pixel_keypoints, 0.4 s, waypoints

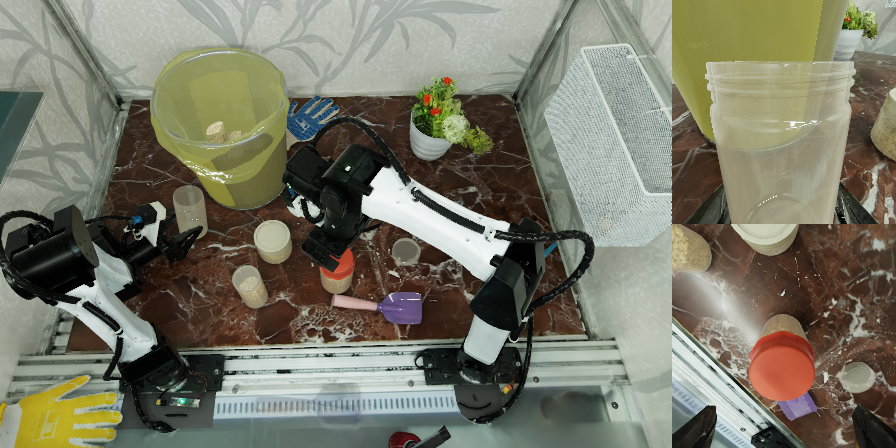R 2 37 771, -8 42 90, 57 -73 39, 91. L -334 -6 933, 69 -56 46, 72 61 -34, 64. Camera 887, 1 -46 -89

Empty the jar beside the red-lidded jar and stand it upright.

R507488500483566498518496501 L311550514364513520353496505
